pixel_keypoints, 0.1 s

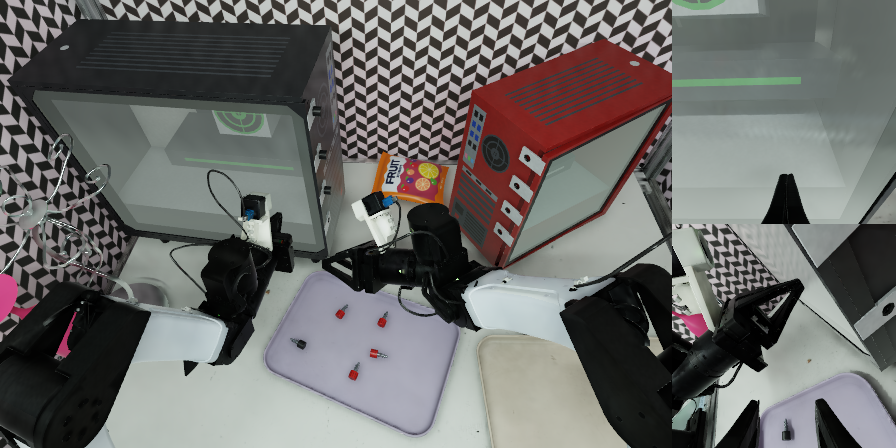R -1 62 699, -88 -3 47, 47 -15 87, 39. L -104 -7 753, 22 -69 69, 97 12 -19, 0. Camera 725, -8 -62 -78

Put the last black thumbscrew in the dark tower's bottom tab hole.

R562600476486599498504578486 L420569502447493502437491502
